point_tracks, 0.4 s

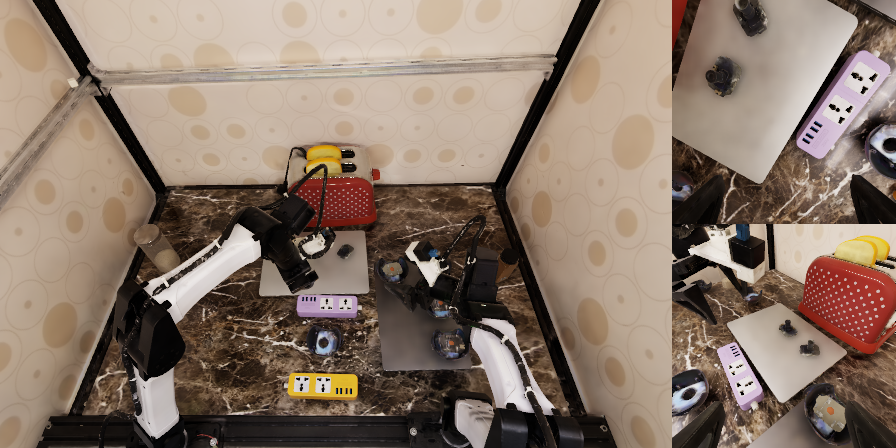R 146 108 812, -76 -24 61, 59 -64 49, 86. L -90 110 870, 19 43 89, 49 74 -46, 92. Camera 903, -3 -61 -79
0: (450.5, 290.1, 0.739)
1: (388.0, 288.8, 0.786)
2: (411.6, 255.6, 0.838)
10: (283.3, 251.8, 0.764)
11: (309.5, 288.3, 0.845)
12: (289.1, 251.5, 0.896)

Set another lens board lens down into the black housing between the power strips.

0: (450.5, 290.1, 0.739)
1: (387.9, 288.9, 0.786)
2: (411.6, 255.6, 0.838)
10: (282.6, 241.5, 0.808)
11: (317.6, 265.4, 0.896)
12: (289.2, 237.1, 0.940)
